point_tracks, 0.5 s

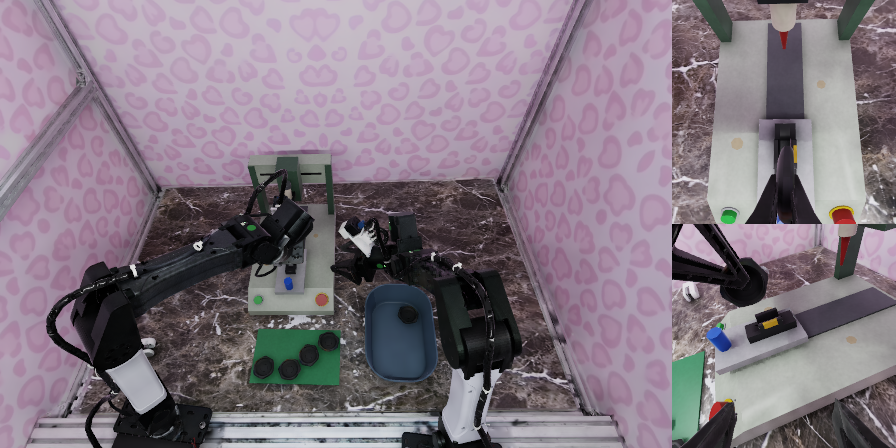R 12 85 922, -86 6 50, 35 -64 68, 67. L -118 58 891, 4 6 100, 100 0 -4, 10. Camera 898, -3 -62 -78
0: (386.1, 257.3, 0.861)
1: (334.7, 271.1, 0.892)
2: (346.8, 246.3, 0.952)
10: (276.4, 248.8, 0.771)
11: (292.9, 248.5, 0.890)
12: (280.3, 248.5, 0.892)

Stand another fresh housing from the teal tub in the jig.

0: (380.6, 250.4, 0.898)
1: (330.4, 267.7, 0.899)
2: (334.7, 239.7, 0.957)
10: (278.9, 246.3, 0.782)
11: (292.3, 247.2, 0.901)
12: (283.9, 247.2, 0.902)
